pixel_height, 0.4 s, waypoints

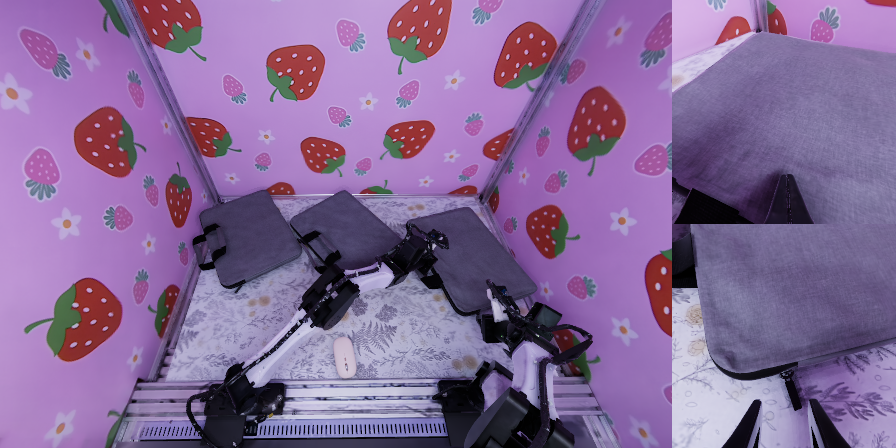R 435 826 318, -4 76 65, 100 1 5, 33. L 327 831 557, 73 41 55, 60 0 -80, 0. Camera 879, -1 77 64, 100 1 0

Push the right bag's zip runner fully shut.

R485319053501500499501 L430248087500500499500
